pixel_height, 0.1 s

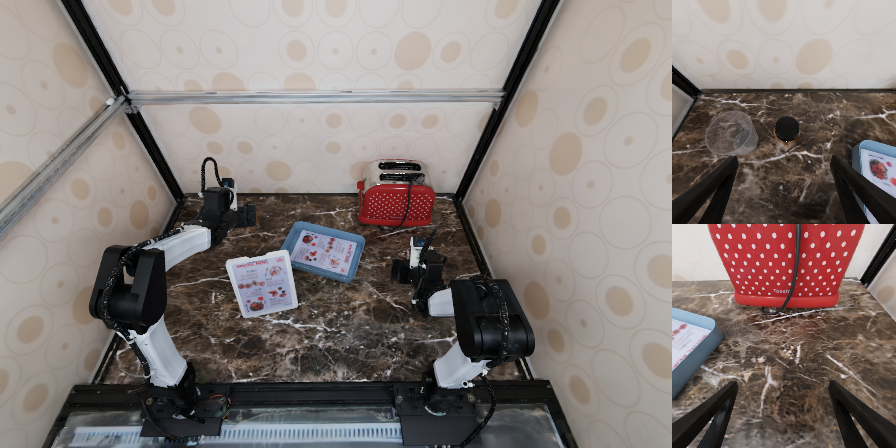R 239 791 527, -4 50 86, 100 3 3, 93. L -310 702 658, 0 56 83, 100 0 1, 93. Camera 861, 1 76 65, 100 -1 0

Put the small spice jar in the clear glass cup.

L243211150491493500500
